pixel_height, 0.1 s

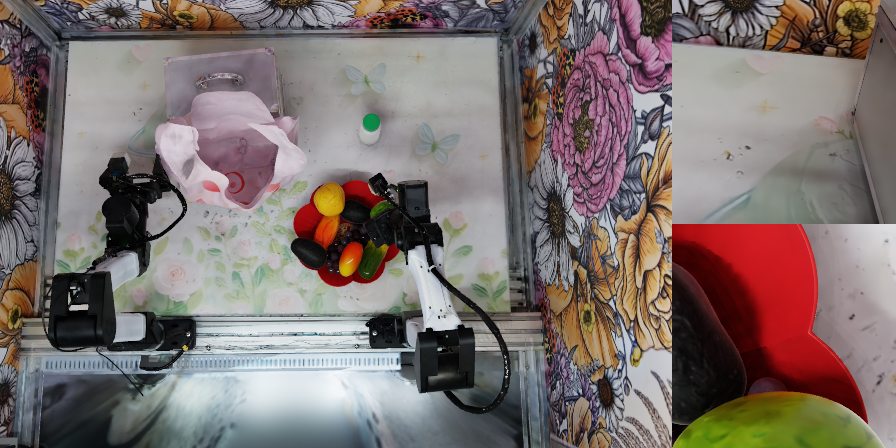R 121 1324 234, -23 91 35, 84 1 54, 94. L -449 1290 355, -7 26 96, 100 -4 8, 94. Camera 1410, 0 99 16, 100 0 0

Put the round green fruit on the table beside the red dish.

R388215078500502499500 L138160120
